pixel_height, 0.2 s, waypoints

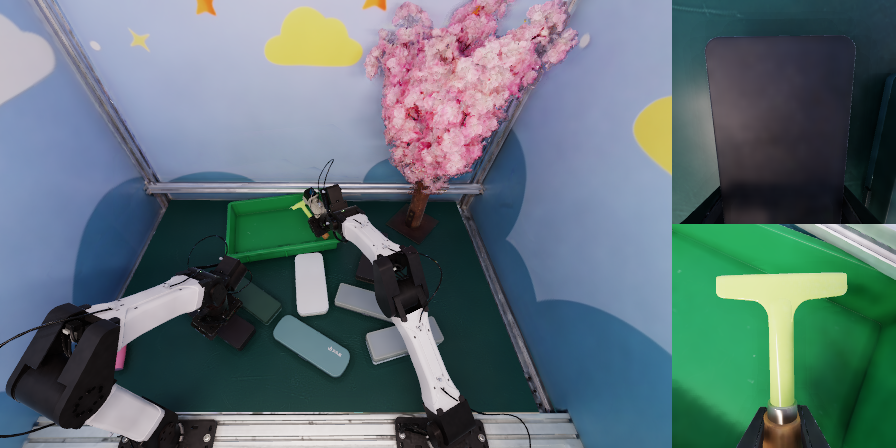R -61 748 643, -45 72 53, 77 0 64, 22. L -309 781 316, -23 97 12, 50 1 87, 68. Camera 808, 1 76 65, 100 -1 0

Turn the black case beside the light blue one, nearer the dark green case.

R316224054499500500478 L220320027500500500482
